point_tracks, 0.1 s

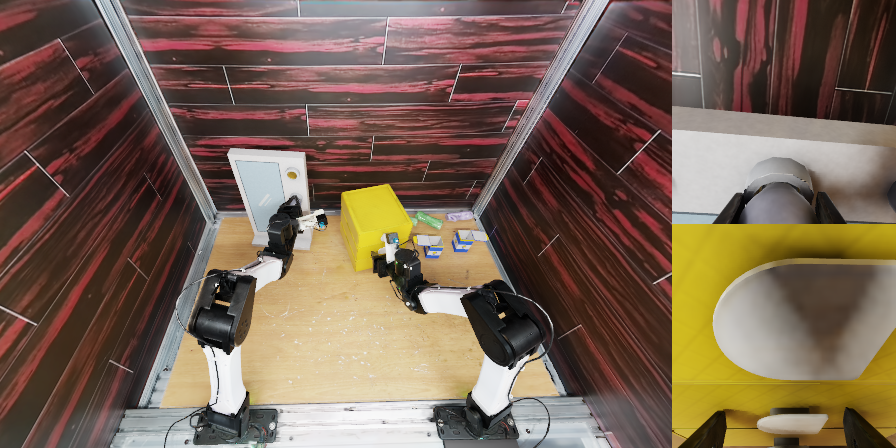R 161 96 935, -25 -43 87, 96 -20 18, 68. L -133 -68 911, 10 -74 67, 9 68 73, 41. Camera 882, 1 -66 -75
0: (398.8, 272.7, 0.831)
1: (371.0, 254.8, 0.927)
2: (395.1, 249.3, 0.943)
10: (288.2, 230.9, 0.831)
11: (297.9, 210.2, 0.933)
12: (294.2, 196.8, 0.888)

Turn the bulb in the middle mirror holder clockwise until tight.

0: (398.8, 272.7, 0.831)
1: (371.0, 254.8, 0.927)
2: (395.0, 249.3, 0.942)
10: (288.3, 230.2, 0.836)
11: (297.1, 208.4, 0.935)
12: (294.8, 196.7, 0.894)
